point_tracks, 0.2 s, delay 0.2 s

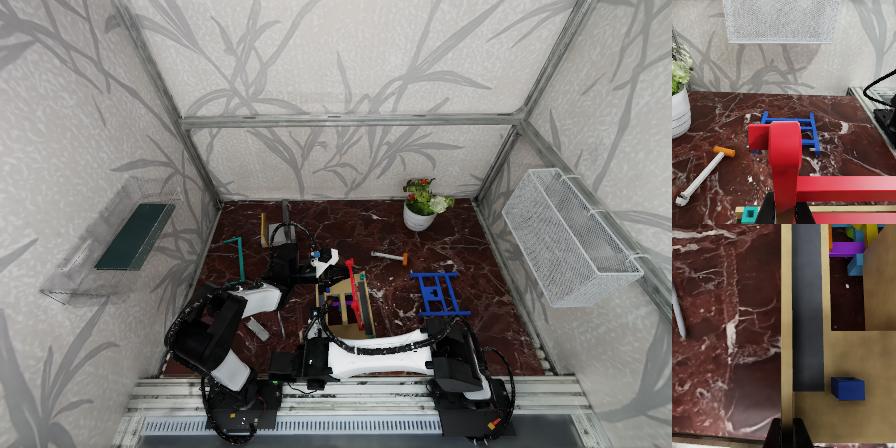R -45 338 751, -3 17 99, 100 -8 5, 6. L 36 141 794, 99 -1 12, 8 77 -64, 9. Camera 888, -1 -64 -77
0: (318.1, 361.7, 0.633)
1: (314.7, 347.8, 0.751)
2: (324.2, 346.9, 0.752)
10: (306.6, 274.2, 0.780)
11: (348.9, 277.5, 0.784)
12: (347.8, 268.5, 0.803)

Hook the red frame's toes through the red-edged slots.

0: (318.1, 361.7, 0.633)
1: (315.8, 347.7, 0.751)
2: (323.1, 347.0, 0.752)
10: (302.6, 278.0, 0.794)
11: (344.3, 277.1, 0.791)
12: (343.6, 270.9, 0.803)
